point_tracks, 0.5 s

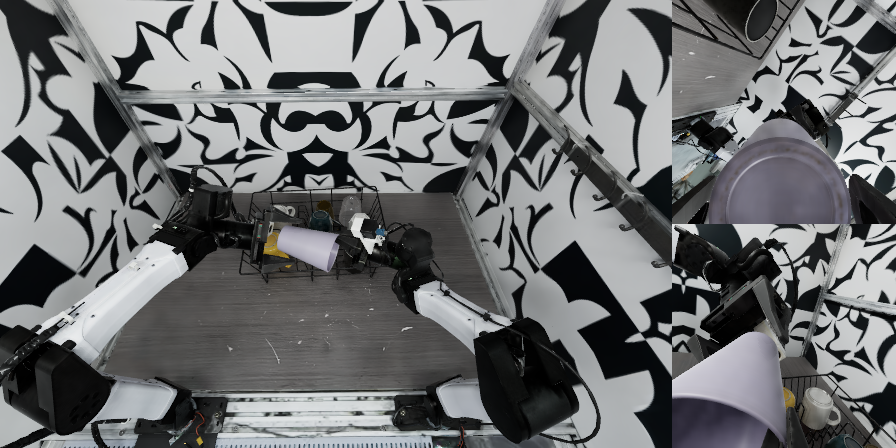R -7 26 629, -94 -31 10, 33 -87 37, 5. L -99 40 622, 94 13 31, 20 -96 -21, 92. Camera 802, 1 -62 -78
0: (382.9, 252.0, 0.616)
1: (331.3, 240.2, 0.624)
2: (334.9, 230.7, 0.634)
10: (237.5, 235.4, 0.585)
11: (296.8, 218.1, 0.610)
12: (288.7, 264.0, 0.633)

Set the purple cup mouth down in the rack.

0: (383.0, 252.0, 0.616)
1: (331.7, 239.2, 0.625)
2: (334.6, 231.6, 0.632)
10: (239.0, 235.3, 0.591)
11: (297.6, 218.2, 0.618)
12: (289.5, 263.5, 0.640)
